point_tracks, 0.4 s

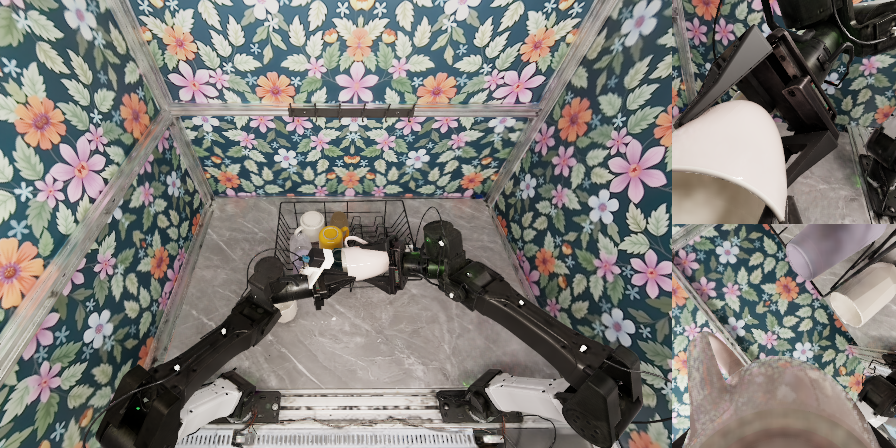R 76 93 716, -91 1 42, 12 97 22, 80. L 31 125 688, 98 -14 12, 19 71 -67, 6. Camera 899, 0 -63 -77
0: (418.7, 265.0, 0.665)
1: (365.7, 242.9, 0.705)
2: (369.5, 282.0, 0.727)
10: (297.5, 287.0, 0.674)
11: (350.6, 283.1, 0.679)
12: (348.1, 273.6, 0.697)

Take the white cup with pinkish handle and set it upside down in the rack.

0: (418.3, 264.1, 0.665)
1: (366.2, 250.1, 0.710)
2: (368.4, 272.8, 0.723)
10: (297.4, 287.0, 0.673)
11: (351.7, 287.2, 0.671)
12: (346.8, 268.8, 0.705)
